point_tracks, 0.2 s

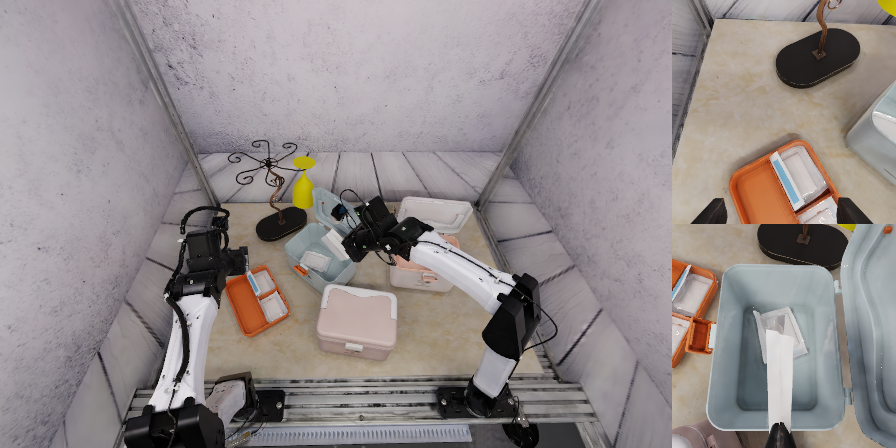R 27 56 815, -51 14 85, 63 -60 48, 1. L -285 85 786, -7 -15 99, 100 -6 6, 60. Camera 900, 1 -65 -76
0: (371.2, 239.7, 0.714)
1: (343.2, 245.8, 0.810)
2: (347.7, 241.2, 0.820)
10: (218.6, 267.4, 0.667)
11: (247.9, 253.5, 0.788)
12: (218.7, 255.4, 0.783)

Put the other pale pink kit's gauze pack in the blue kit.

0: (371.6, 239.0, 0.711)
1: (343.4, 244.9, 0.807)
2: (347.7, 240.5, 0.817)
10: (218.7, 267.3, 0.668)
11: (248.0, 253.4, 0.788)
12: (218.8, 255.4, 0.784)
